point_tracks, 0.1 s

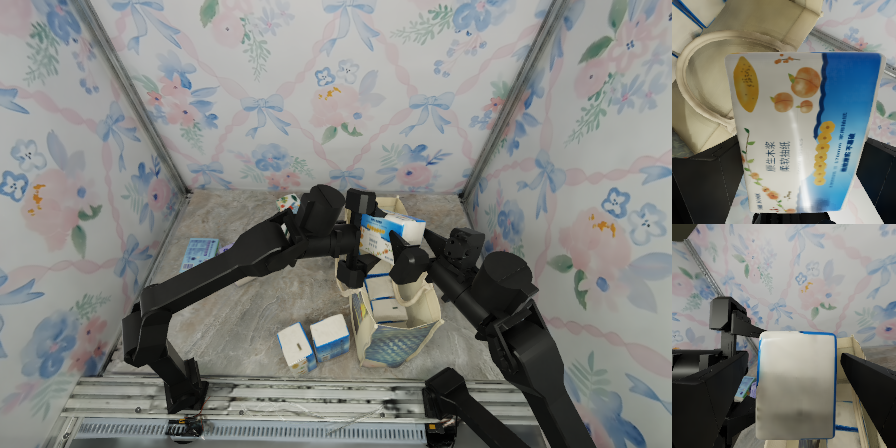R 141 21 552, -46 -62 64, 83 -3 56, 86. L 97 26 597, 84 -3 55, 12 -97 -22, 72. Camera 867, 1 -63 -77
0: (456.9, 282.6, 0.476)
1: (390.8, 236.7, 0.523)
2: (429.1, 233.6, 0.582)
10: (334.2, 240.0, 0.532)
11: (387.1, 214.6, 0.587)
12: (380.3, 258.0, 0.608)

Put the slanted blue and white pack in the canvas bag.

0: (455.0, 280.6, 0.480)
1: (389.9, 235.1, 0.527)
2: (427.5, 232.3, 0.585)
10: (334.0, 240.0, 0.532)
11: (385.5, 224.4, 0.592)
12: (381.7, 248.5, 0.603)
